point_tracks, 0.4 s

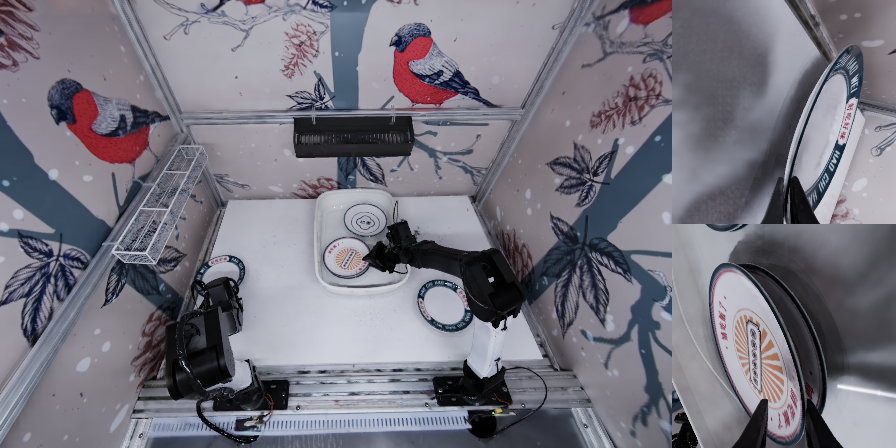R 114 132 980, -62 25 75, 67 66 34, 26. L -372 238 932, -40 -7 92, -34 -91 -22, 6. Camera 889, -1 -64 -77
0: (394.0, 255.5, 0.890)
1: (363.8, 256.9, 0.972)
2: (371.9, 264.9, 0.987)
10: (227.7, 306.6, 0.822)
11: (224.8, 291.0, 0.929)
12: (228.0, 297.5, 0.935)

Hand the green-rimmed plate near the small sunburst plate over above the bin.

0: (393.9, 255.8, 0.891)
1: (363.8, 257.6, 0.972)
2: (372.0, 265.6, 0.987)
10: (227.1, 306.7, 0.803)
11: (225.4, 293.8, 0.912)
12: (227.9, 299.1, 0.915)
